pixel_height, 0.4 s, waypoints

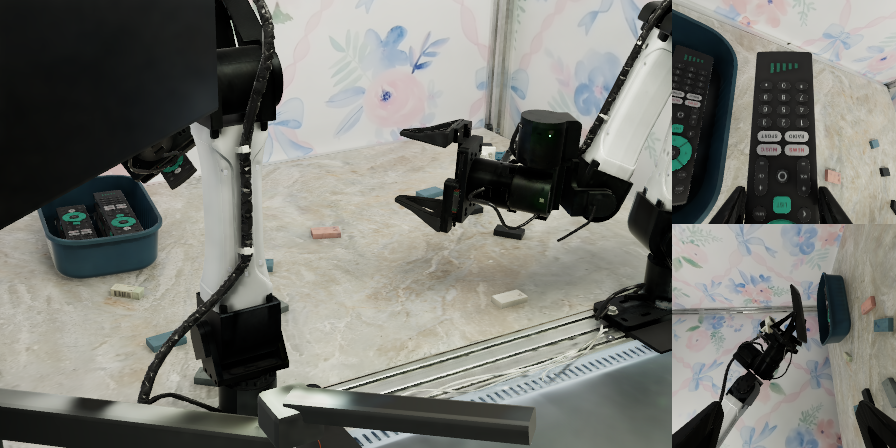R 101 455 1229, -91 -3 41, -3 100 0, 89. L -230 477 1319, 9 57 82, 77 -56 30, 44. Camera 639, 1 40 92, 100 -1 0

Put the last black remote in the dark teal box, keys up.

R408167183500500500501 L091171134475499556486
